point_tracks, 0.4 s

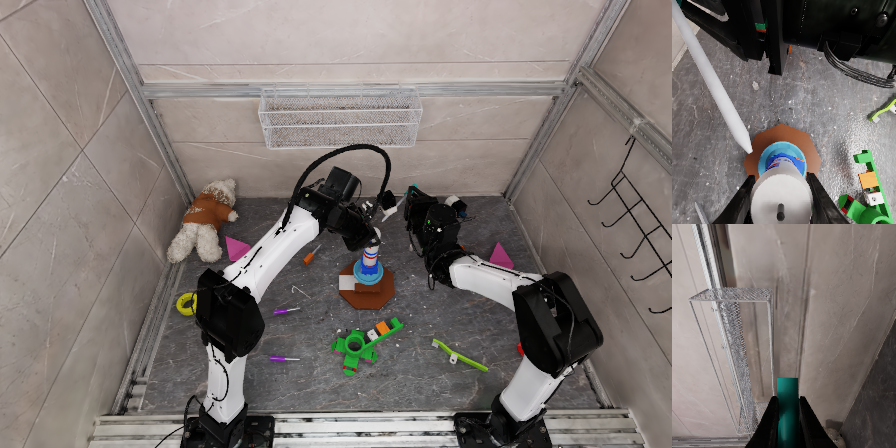R 202 -83 889, -12 -75 65, 2 66 75, 14. L 89 31 829, 63 31 71, 33 72 -61, 36. Camera 897, 0 -64 -77
0: (425.8, 226.6, 0.810)
1: (413.4, 187.7, 0.876)
2: (411.4, 197.2, 0.902)
10: (342.2, 221.2, 0.744)
11: (376.7, 245.1, 0.812)
12: (367.7, 228.2, 0.846)

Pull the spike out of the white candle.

0: (425.8, 226.5, 0.810)
1: (412.9, 189.7, 0.881)
2: (411.8, 195.3, 0.896)
10: (341.9, 225.2, 0.753)
11: (375.0, 245.9, 0.826)
12: (368.4, 233.4, 0.851)
